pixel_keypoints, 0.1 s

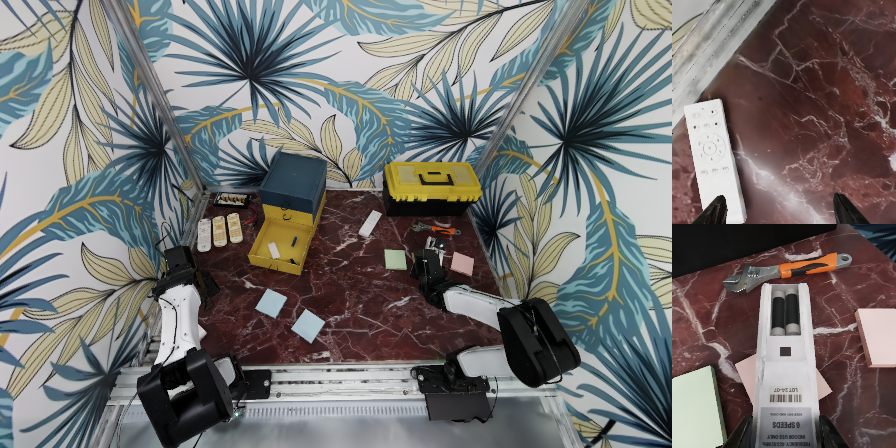R 311 135 948, 29 -23 93, 92 33 -20, 40. L -397 207 811, -30 33 90, 74 -51 44, 62. Camera 901, 5 -60 -80

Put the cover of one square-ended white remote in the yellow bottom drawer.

R592581500589558496594561504 L344629482362613487333647478
